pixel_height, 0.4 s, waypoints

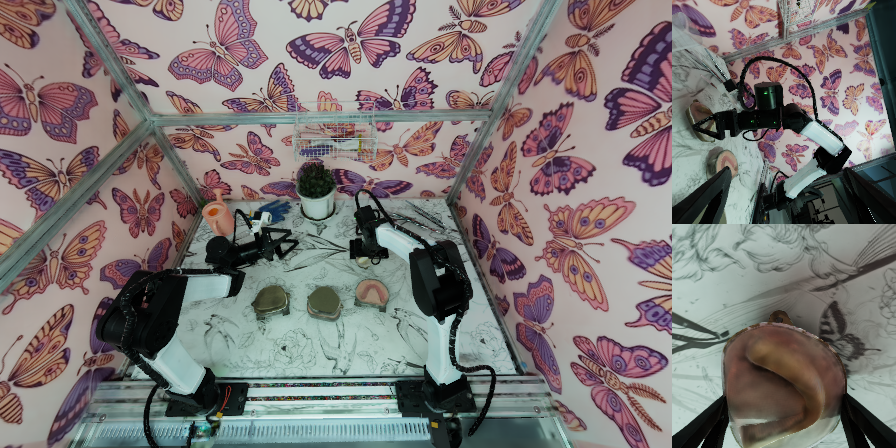R 104 763 479, -4 96 26, 100 4 2, 89. L -138 565 413, 94 -14 30, -4 -95 -32, 95. Camera 798, -1 77 64, 100 1 0

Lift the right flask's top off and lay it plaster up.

R367258025498499496472 L290243217492501501501
